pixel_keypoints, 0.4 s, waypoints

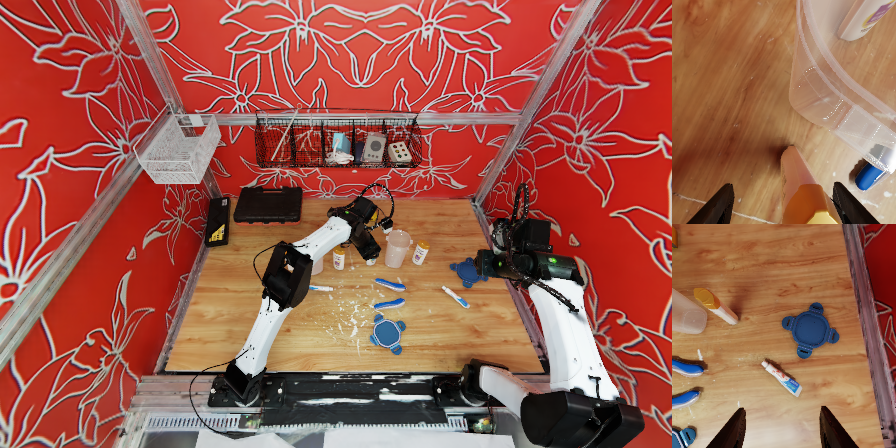R 414 108 748, 6 10 99, 99 8 -7, 51. L 123 88 966, 42 42 80, 44 68 -59, 67. Camera 873, 0 -65 -76

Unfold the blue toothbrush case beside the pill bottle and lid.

R674561500635557500664560499 L523497387545536393532501402
